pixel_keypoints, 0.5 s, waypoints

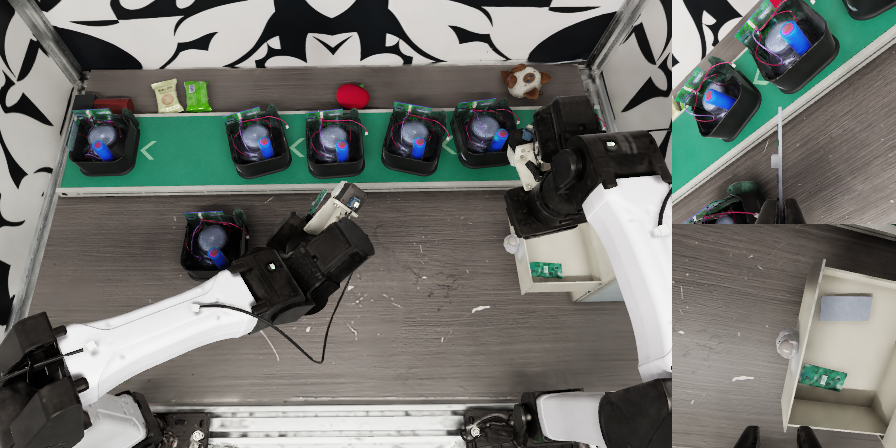R 286 -3 739, 6 25 97, 98 -22 -1, 17. L -42 -5 779, -2 -48 88, 77 55 32, 1. Camera 881, -2 -41 -91

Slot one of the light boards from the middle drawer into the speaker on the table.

R721461500678501500704492500 L348513532373503542363501550
